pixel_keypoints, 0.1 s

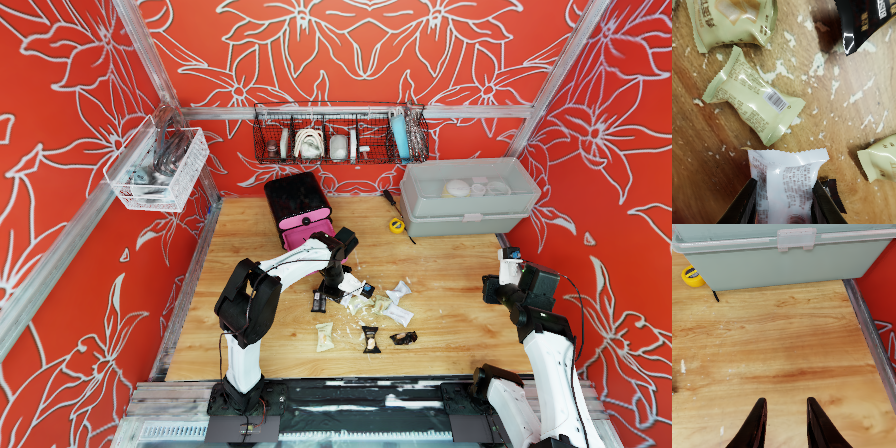R 435 156 792, 8 -18 98, 100 7 -7, 31. L 14 218 872, 20 68 70, -42 71 -57, 34. Camera 874, -1 -64 -77

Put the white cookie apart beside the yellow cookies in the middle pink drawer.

R677611500647582500662584500 L497562465501607470507588465
